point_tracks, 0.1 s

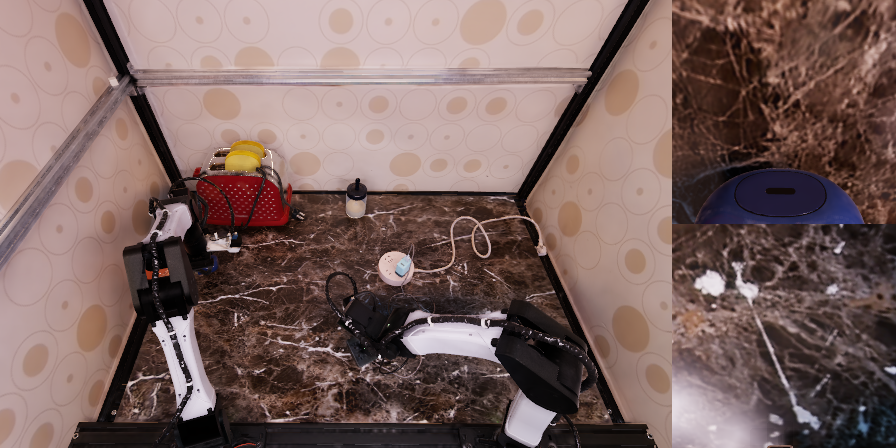R 65 299 879, -19 38 91, 88 -35 33, 9. L -367 108 1013, -2 58 81, 25 79 -56, 55. Camera 885, 1 -64 -77
0: (376.7, 342.2, 0.770)
1: (357.4, 348.9, 0.874)
2: (367.5, 343.4, 0.884)
10: (192.8, 238.8, 0.916)
11: (206.6, 273.7, 0.992)
12: (205.3, 251.1, 1.034)

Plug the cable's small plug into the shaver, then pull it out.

0: (378.4, 344.0, 0.770)
1: (361.8, 349.6, 0.876)
2: (368.7, 345.7, 0.882)
10: (193.9, 245.0, 0.923)
11: (206.9, 276.1, 1.002)
12: (206.7, 266.2, 1.024)
